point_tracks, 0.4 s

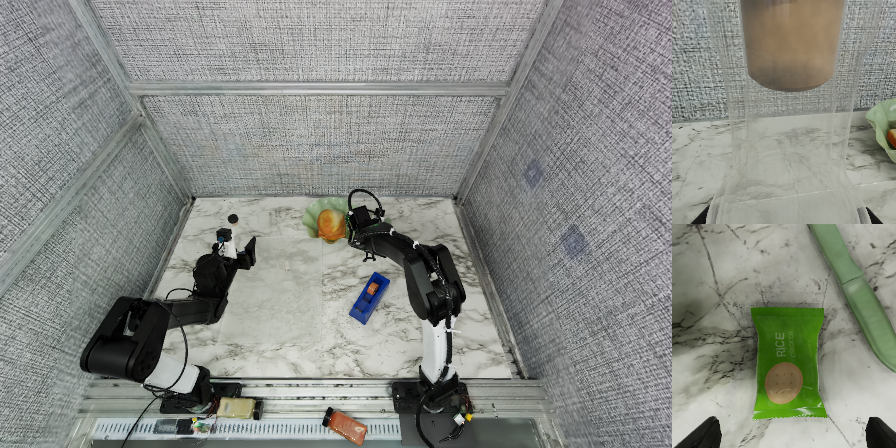R 130 71 1009, 21 13 97, 93 28 -23, 75. L -295 49 896, 14 -69 71, 99 11 -9, 69. Camera 885, 0 -64 -77
0: (369.7, 241.7, 0.893)
1: (359.9, 240.2, 1.020)
2: (385.8, 248.0, 0.998)
10: (226.2, 270.3, 0.811)
11: (255.9, 241.3, 0.892)
12: (228.7, 238.0, 0.901)

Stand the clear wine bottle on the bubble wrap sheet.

0: (369.6, 241.7, 0.893)
1: (360.0, 240.2, 1.020)
2: (385.7, 248.0, 0.998)
10: (226.4, 270.5, 0.813)
11: (257.7, 242.3, 0.896)
12: (227.5, 238.6, 0.905)
